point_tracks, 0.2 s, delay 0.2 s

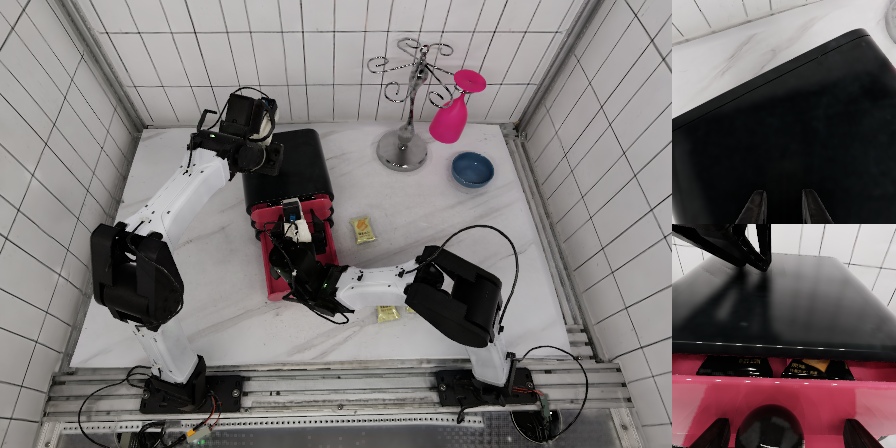R -87 -14 862, -16 -73 66, 98 -18 5, 65. L -149 -152 879, 17 -13 98, 96 25 -13, 22. Camera 884, 1 -50 -86
0: (302.4, 260.8, 0.783)
1: (277.5, 221.2, 0.860)
2: (315.5, 214.4, 0.864)
10: (249.5, 154.2, 0.761)
11: (278.9, 158.8, 0.876)
12: (261.4, 154.5, 0.881)

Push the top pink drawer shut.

0: (299.6, 253.6, 0.780)
1: (272.0, 214.0, 0.852)
2: (310.9, 207.0, 0.861)
10: (251.7, 159.8, 0.777)
11: (279.7, 167.1, 0.892)
12: (262.8, 162.8, 0.898)
